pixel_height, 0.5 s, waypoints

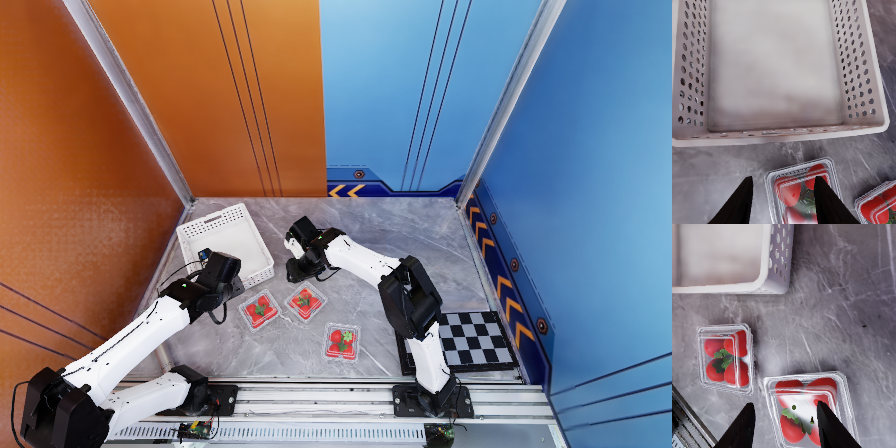R -129 777 449, -48 87 9, 76 36 54, 45. L -316 749 402, -15 80 58, 88 -16 44, 44. Camera 892, -1 76 65, 100 1 0

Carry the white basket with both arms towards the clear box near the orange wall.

R268248132557522498501 L190260144503493512501
